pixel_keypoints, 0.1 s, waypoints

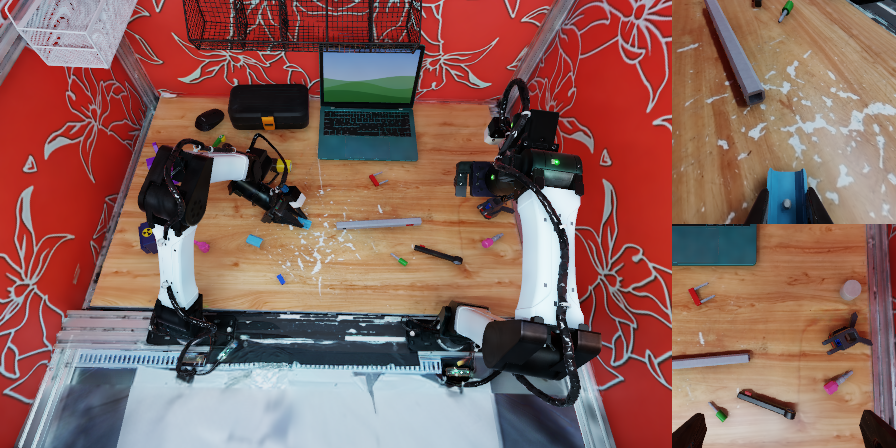R 304 -88 744, 0 -6 100, 100 2 0, 96. L -96 -9 953, 79 53 31, -37 81 -45, 24. Camera 869, 1 -46 -89

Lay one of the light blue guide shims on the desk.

R671432499617437499672438499 L427457496462502499468485495
